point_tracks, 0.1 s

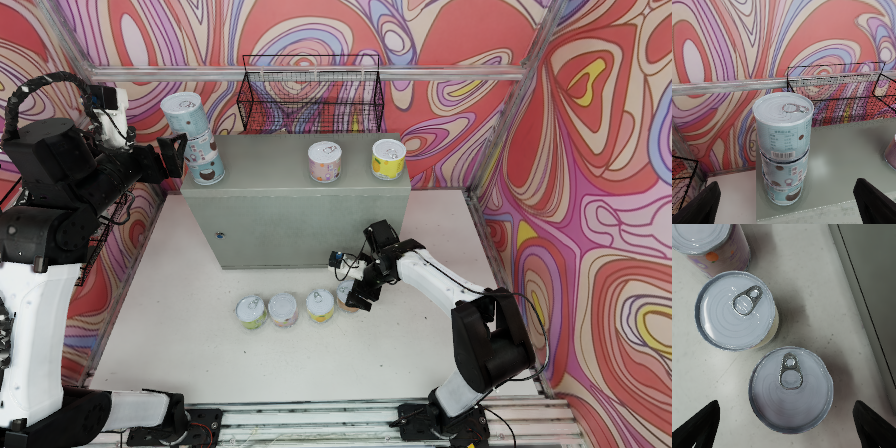R 49 169 874, -46 46 76, 30 -73 62, 92. L -315 -150 574, 15 -66 74, 99 12 -10, 93. Camera 880, -1 -63 -78
0: (379.6, 272.3, 0.782)
1: (348.4, 306.5, 0.839)
2: (359.8, 270.6, 0.908)
10: (110.3, 175.5, 0.486)
11: (186.1, 140.8, 0.569)
12: (125.9, 135.1, 0.580)

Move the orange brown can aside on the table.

0: (377.7, 271.5, 0.784)
1: (346.6, 305.5, 0.841)
2: (358.3, 269.5, 0.911)
10: (110.3, 175.6, 0.486)
11: (186.1, 140.8, 0.569)
12: (125.9, 135.1, 0.580)
